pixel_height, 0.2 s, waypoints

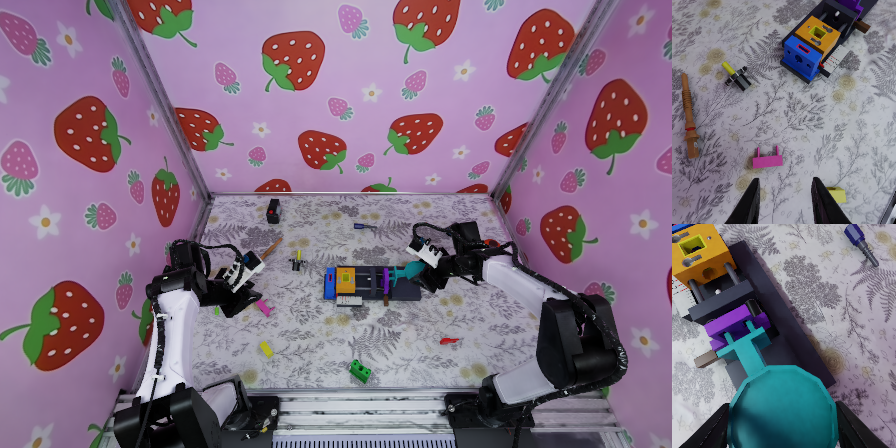R 240 776 463, -53 78 34, 53 -1 85, 72. L -209 701 361, 53 74 41, 62 0 -79, 36. Camera 883, 0 77 64, 100 0 0

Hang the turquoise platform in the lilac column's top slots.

R419272107499501500459 L253291182501501501501
